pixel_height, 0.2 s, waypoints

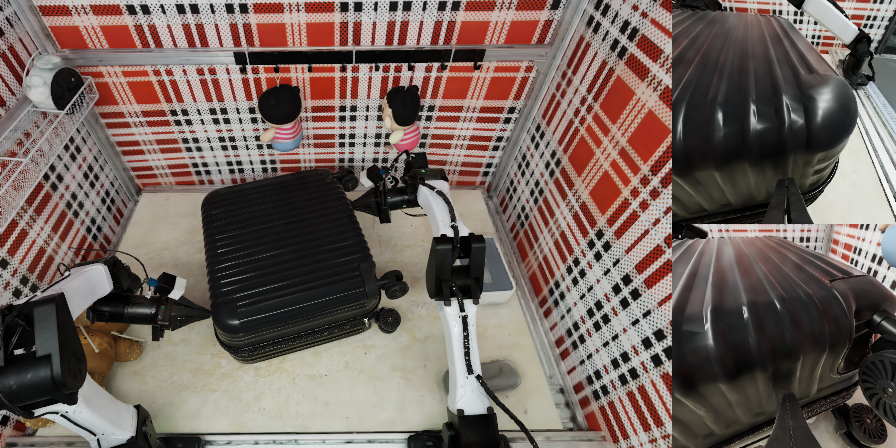R 43 724 658, -96 29 5, 4 -3 100, 0. L -275 717 354, 94 32 8, 10 -5 -99, 0. Camera 885, 0 77 64, 100 1 0

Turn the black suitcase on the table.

R364203176501500500527
